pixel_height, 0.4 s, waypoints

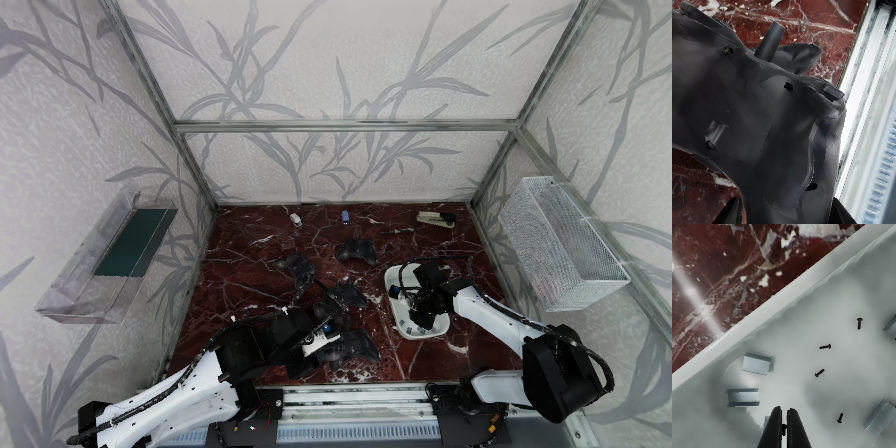R 248 862 310, -19 98 10, 47 0 88, 2. L -49 737 174, 49 85 18, 38 -2 -92, 51. Camera 912, 0 79 62, 100 0 0

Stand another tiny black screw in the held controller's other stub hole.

R410316122509493534498 L315352174499500500459
